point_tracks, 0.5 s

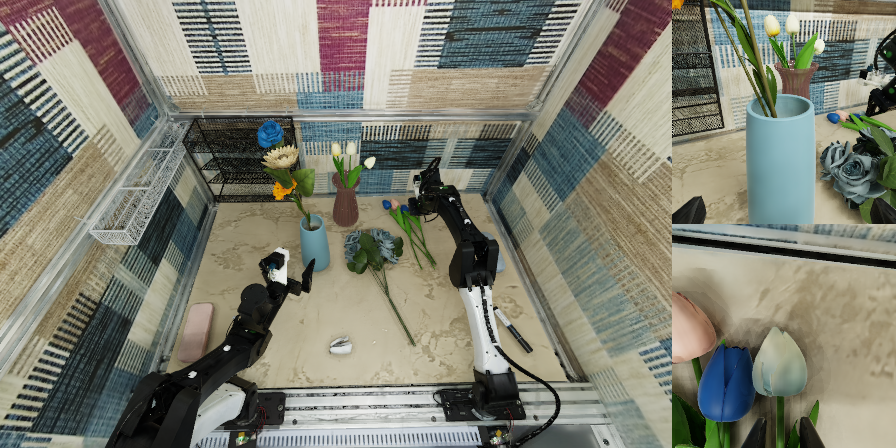R 310 -56 1095, -3 13 99, 99 -11 5, 20. L -109 93 781, 38 -72 58, 93 29 -25, 90. Camera 870, -2 -62 -78
0: (427.1, 203.3, 0.976)
1: (411.0, 210.2, 1.094)
2: (421.2, 209.1, 1.096)
10: (274.5, 295.4, 0.712)
11: (314.5, 264.0, 0.768)
12: (279.0, 251.5, 0.795)

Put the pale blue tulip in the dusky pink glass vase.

0: (425.2, 206.4, 0.994)
1: (409.4, 213.2, 1.112)
2: (419.4, 212.1, 1.114)
10: (274.4, 295.3, 0.712)
11: (314.6, 264.0, 0.767)
12: (278.9, 251.4, 0.795)
